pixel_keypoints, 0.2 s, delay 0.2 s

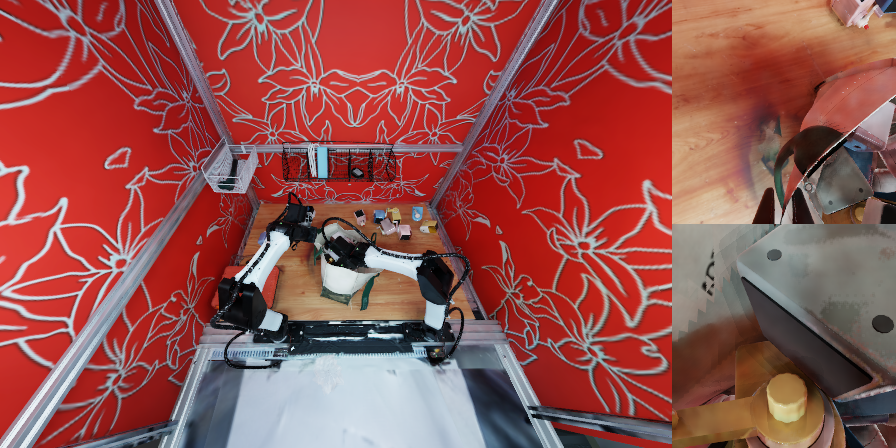R 0 203 873, -37 41 84, 71 -46 54, 51. L -107 48 844, 28 12 95, 94 16 -30, 10. Camera 879, 1 -64 -77

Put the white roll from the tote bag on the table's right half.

R527544419511560435514554413 L464513500478517502474515498
